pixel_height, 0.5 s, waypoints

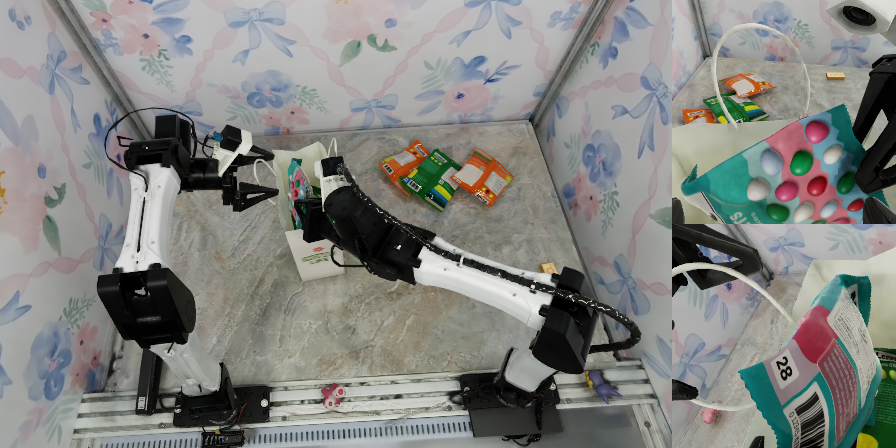R -80 676 418, -64 39 66, 75 48 45, 20. L -143 643 468, 95 26 17, 18 -1 -98, 83. Camera 970, -2 87 49, 100 2 0

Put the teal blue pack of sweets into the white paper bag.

R304205292500500499512 L269174326500500500498
